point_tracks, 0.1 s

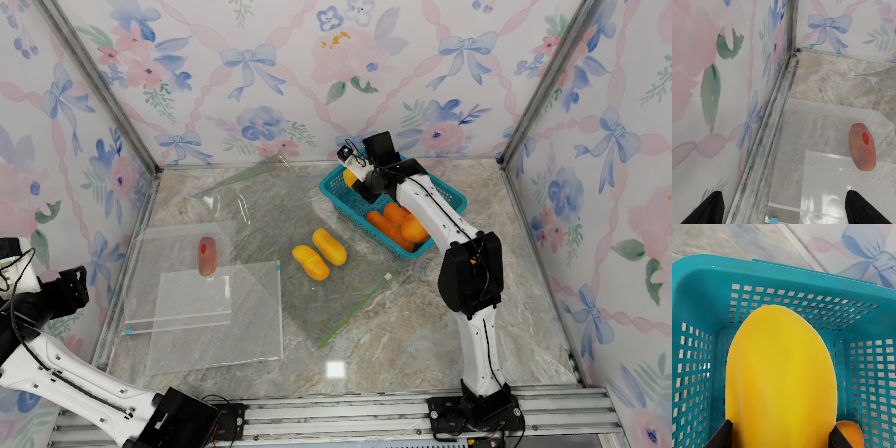R 78 -109 984, -22 -5 97, 65 -75 11, 46. L -500 97 658, -22 -38 90, 96 -24 14, 74. Camera 918, -1 -55 -84
0: (380.1, 180.5, 0.867)
1: (357.2, 192.7, 0.980)
2: (372.9, 174.4, 0.987)
10: (21.8, 318.8, 0.551)
11: (85.6, 270.9, 0.665)
12: (30.2, 284.7, 0.652)

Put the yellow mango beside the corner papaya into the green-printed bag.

0: (371.7, 185.6, 0.829)
1: (349.9, 194.0, 0.944)
2: (366.1, 176.7, 0.948)
10: (21.8, 318.8, 0.551)
11: (85.9, 270.9, 0.665)
12: (30.0, 284.7, 0.652)
